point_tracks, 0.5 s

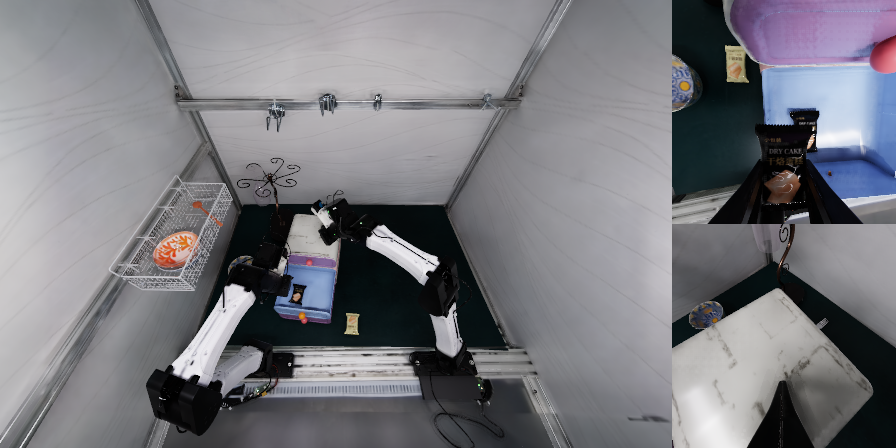R -50 25 838, -53 4 85, 69 -55 46, 0. L -185 213 765, 10 34 93, 98 11 -14, 36. Camera 903, 0 -64 -77
0: (340.1, 229.9, 0.737)
1: (320.9, 232.1, 0.834)
2: (324.7, 229.1, 0.843)
10: (269.0, 282.4, 0.653)
11: (290.0, 287.0, 0.761)
12: (274.5, 284.6, 0.769)

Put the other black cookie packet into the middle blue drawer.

0: (339.4, 231.0, 0.743)
1: (320.8, 233.5, 0.841)
2: (324.6, 230.5, 0.850)
10: (310.7, 293.9, 0.684)
11: (323.9, 291.8, 0.798)
12: (309.6, 290.8, 0.802)
